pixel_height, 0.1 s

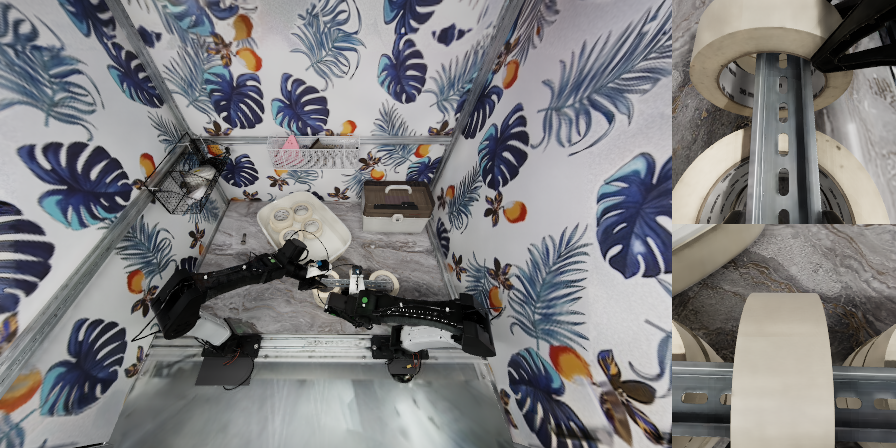R 67 761 316, 2 71 71, 100 -1 -3, 36. L -48 765 351, 77 63 -5, -5 -2 -100, 34. Camera 891, 0 77 64, 100 0 0

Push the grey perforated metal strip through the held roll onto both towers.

R355291126498500499464 L324281124501498502466
